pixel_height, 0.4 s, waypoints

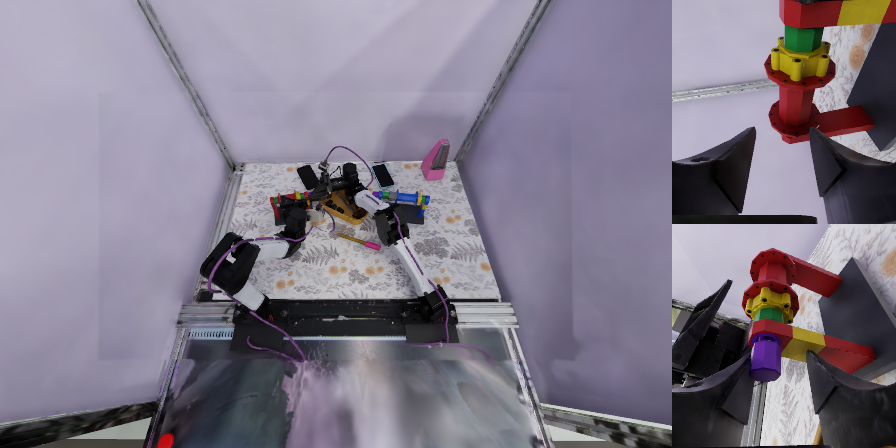R -120 847 633, -98 0 -20, -9 91 41, 48. L -215 809 573, -17 24 96, 6 97 -23, 54. Camera 958, -2 86 51, 100 2 0

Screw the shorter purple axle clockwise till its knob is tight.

R314194123544502508499 L286208140495500501500
